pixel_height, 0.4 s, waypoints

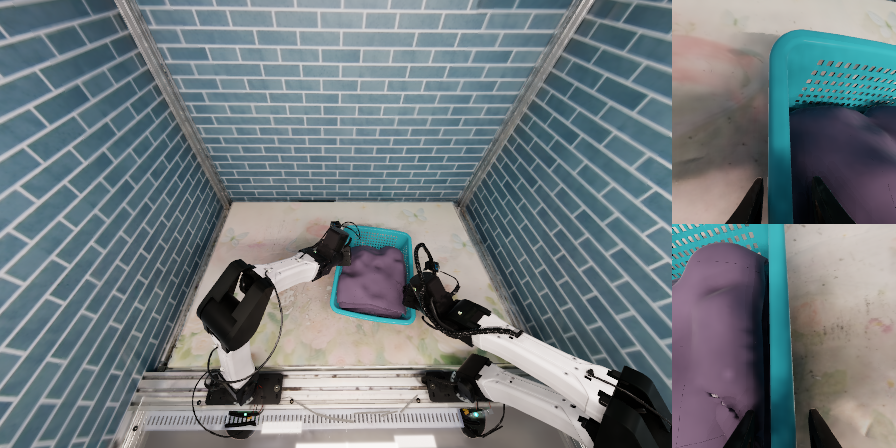R 250 704 308, -6 75 66, 95 25 -19, 37. L 32 708 454, 33 72 61, 94 -28 -18, 37. Camera 799, 1 77 64, 100 -1 0

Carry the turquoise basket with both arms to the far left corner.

R409292085500497501463 L342254079501499500463
